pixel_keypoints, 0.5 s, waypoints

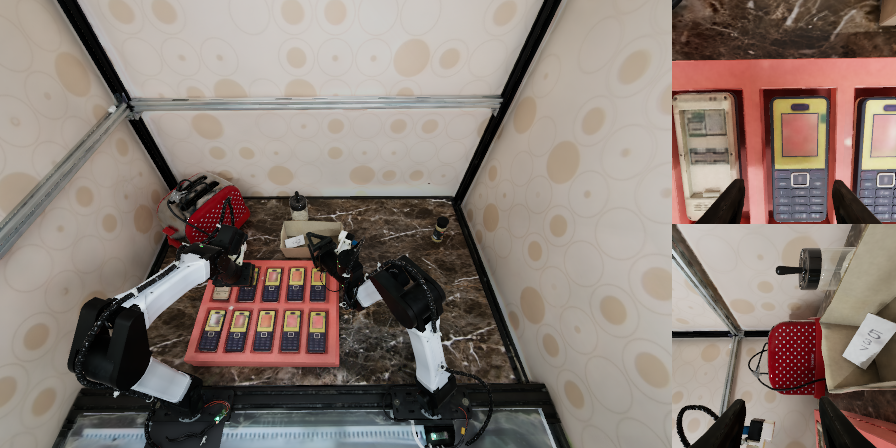R -78 54 927, -65 -59 49, 0 64 77, 56. L -286 169 891, 2 38 92, 100 1 -2, 61. Camera 885, 0 -64 -77

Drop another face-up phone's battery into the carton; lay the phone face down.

R500563500475514496476537504 L398569509426583509396584507
